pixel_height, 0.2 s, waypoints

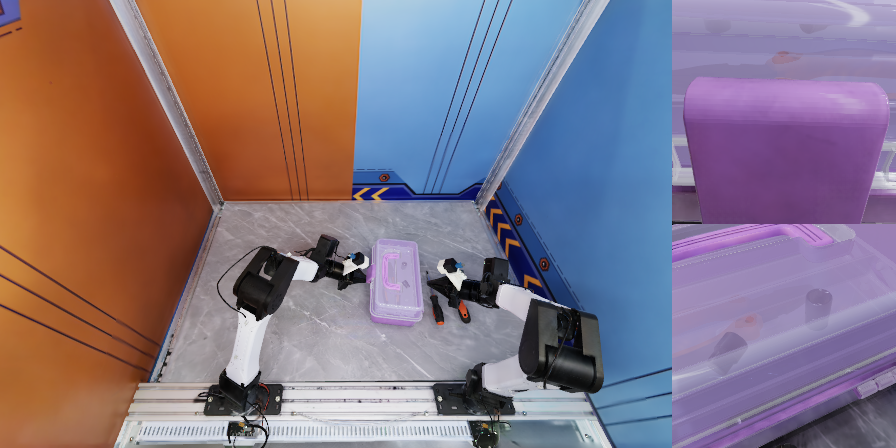R 298 783 424, -78 45 44, 51 4 86, 0. L 99 828 464, 93 36 -12, -12 -3 -99, 0. Camera 880, 0 76 65, 100 0 0

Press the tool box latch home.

R436282106504497498501 L358277068503500499501
